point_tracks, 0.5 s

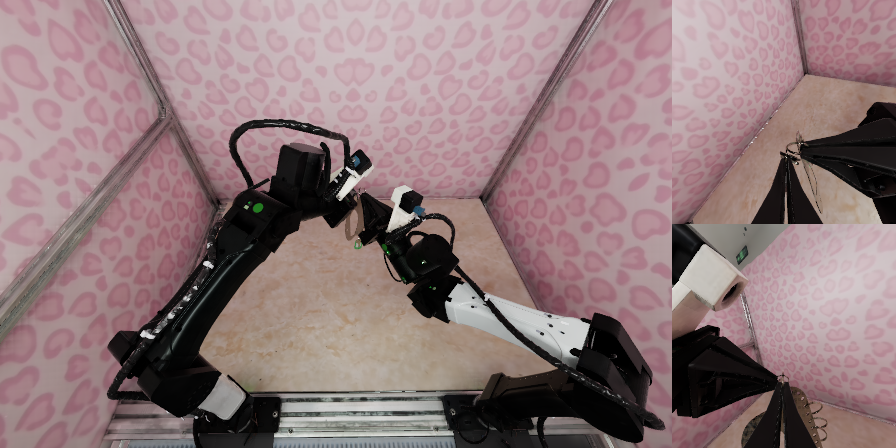R 65 -55 567, -49 -83 28, 80 -29 53, 2. L 33 -66 571, 60 -20 78, 59 77 -25, 2. Camera 800, -1 -64 -77
0: (395.9, 245.4, 0.534)
1: (362.1, 200.3, 0.561)
2: (369.3, 197.9, 0.573)
10: (315.0, 201.7, 0.477)
11: (353.7, 198.0, 0.568)
12: (347.8, 190.8, 0.573)

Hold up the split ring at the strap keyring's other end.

0: (397.1, 245.1, 0.539)
1: (364.9, 199.6, 0.567)
2: (370.9, 198.3, 0.580)
10: (314.2, 200.7, 0.476)
11: (353.4, 196.5, 0.565)
12: (348.0, 189.7, 0.570)
